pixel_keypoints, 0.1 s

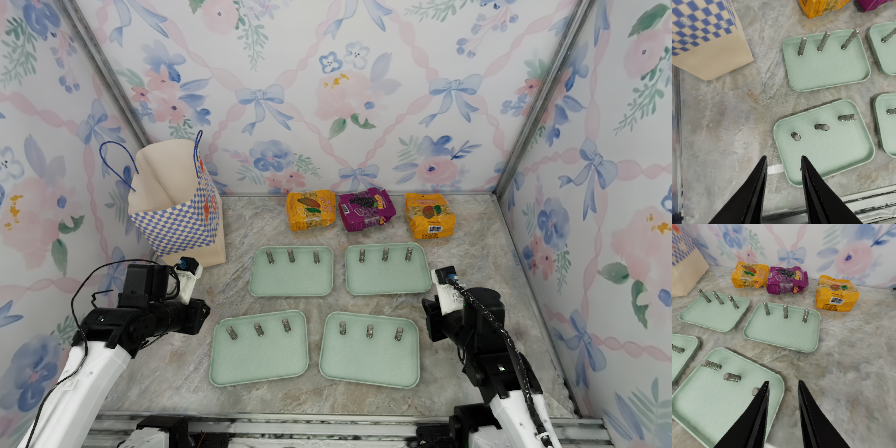R 215 175 764, -24 -24 94, 96 -22 19, 30. L -308 193 766, 15 14 98, 98 10 -17, 35. Camera 878, -3 -64 -76

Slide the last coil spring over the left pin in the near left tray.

R630656484589619489613610487 L328639491373628495348623493
